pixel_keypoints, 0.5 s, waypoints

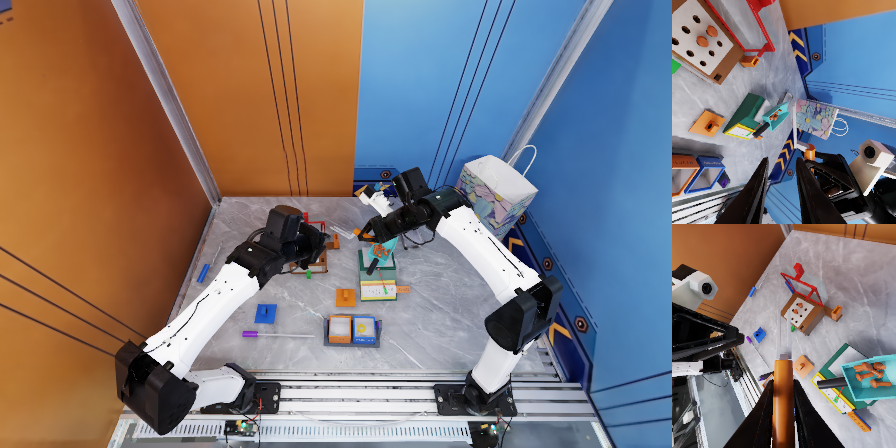R 78 32 755, -68 34 65, 62 -19 76, 18. L -32 47 745, 55 -8 83, 37 -87 -32, 28. Camera 879, 0 -64 -76

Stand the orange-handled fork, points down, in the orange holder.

R564492498523515499527513483 L464534500497509495493527495
